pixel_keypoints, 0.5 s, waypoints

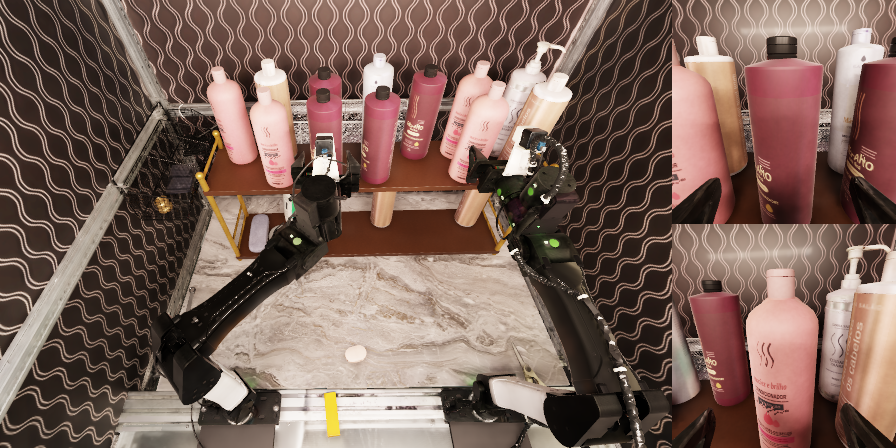R 340 -156 656, -4 -83 55, 100 -3 3, 92. L -21 -144 662, -2 -83 55, 100 -2 0, 91. Camera 907, -2 -63 -78

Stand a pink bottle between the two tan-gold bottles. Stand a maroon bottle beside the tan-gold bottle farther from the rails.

R675457517629398527679396523 L489467500518402502464403503
